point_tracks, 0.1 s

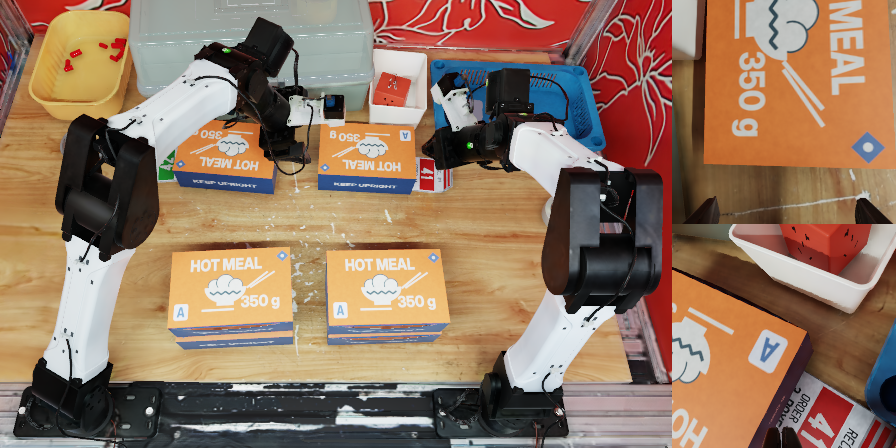R 163 -132 950, -51 -5 86, 84 -24 48, 0. L -54 -147 946, 45 29 84, -4 95 -31, 70. Camera 852, 5 -47 -88
0: (479.6, 143.0, 0.847)
1: (424.8, 149.4, 0.945)
2: (433.5, 147.5, 0.955)
10: (266.4, 106.9, 0.845)
11: (303.5, 163.2, 0.932)
12: (306.4, 116.6, 0.960)

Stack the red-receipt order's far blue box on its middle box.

0: (472.6, 157.5, 0.878)
1: (420.6, 161.5, 0.977)
2: (429.1, 159.7, 0.986)
10: (269.3, 122.6, 0.879)
11: (305.2, 175.9, 0.965)
12: (308.3, 130.7, 0.994)
